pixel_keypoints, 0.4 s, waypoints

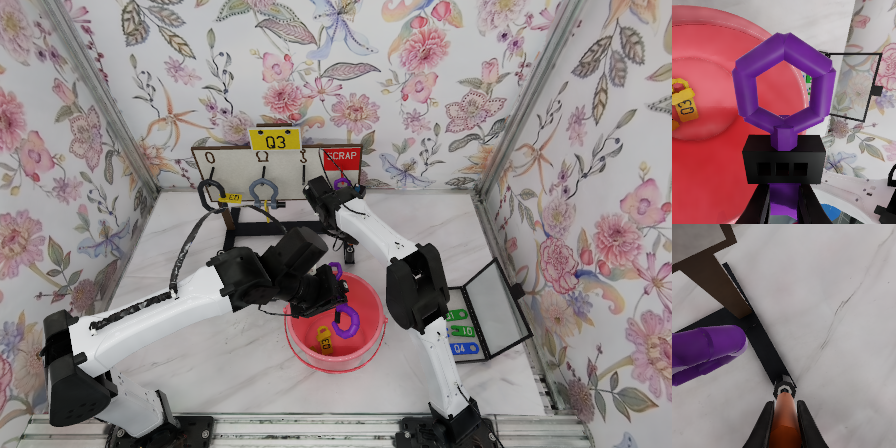R 40 22 952, 26 19 95, 89 34 -32, 17. L 4 153 699, 61 35 71, 76 -51 -40, 20. Camera 880, 1 -64 -77

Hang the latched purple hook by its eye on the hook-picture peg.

R504506509512515505518519511 L461594500506610506498617495
